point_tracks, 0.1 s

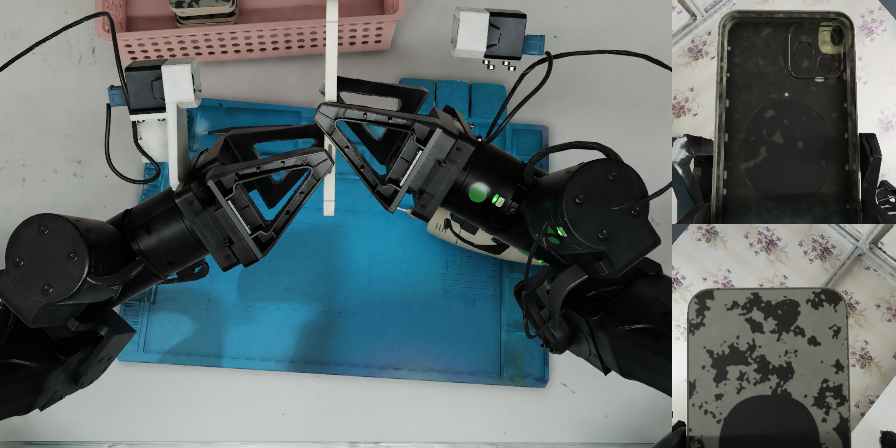R 0 -83 585, -88 -46 -14, 3 -33 94, 86. L -15 -51 590, 87 -46 -16, 1 35 -94, 70. Camera 859, 0 -32 -95
0: (482.5, 185.4, 0.601)
1: (334.2, 121.3, 0.534)
2: (338.0, 91.6, 0.635)
10: (172.4, 230.8, 0.610)
11: (313.7, 170.7, 0.548)
12: (315.4, 135.9, 0.633)

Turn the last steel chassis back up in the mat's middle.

0: (483.8, 181.9, 0.594)
1: (336.4, 116.5, 0.524)
2: (337.5, 84.7, 0.625)
10: (172.4, 230.8, 0.610)
11: (314.2, 162.0, 0.567)
12: (315.1, 142.9, 0.614)
